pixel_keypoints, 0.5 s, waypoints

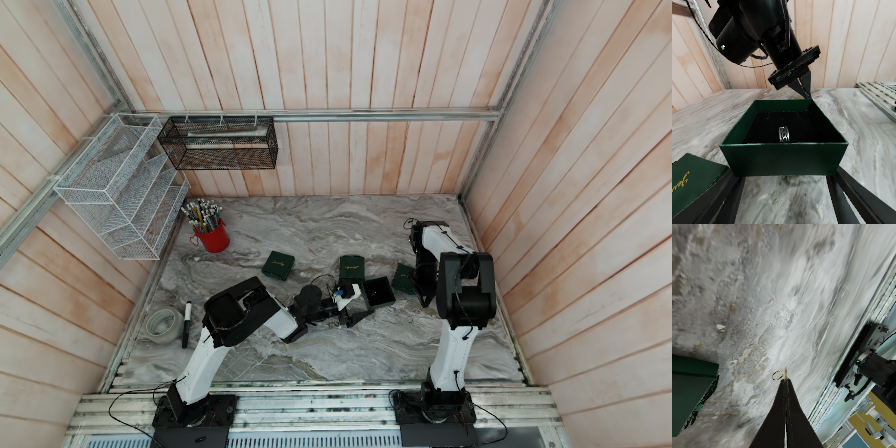R 265 237 901, 10 90 43, 25 40 -88, 2. L 88 225 905, 96 -15 25, 26 80 -54, 79. Camera 913, -1 -63 -78

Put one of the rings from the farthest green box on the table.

R586579536587627520588631529 L491625500535634503524592497
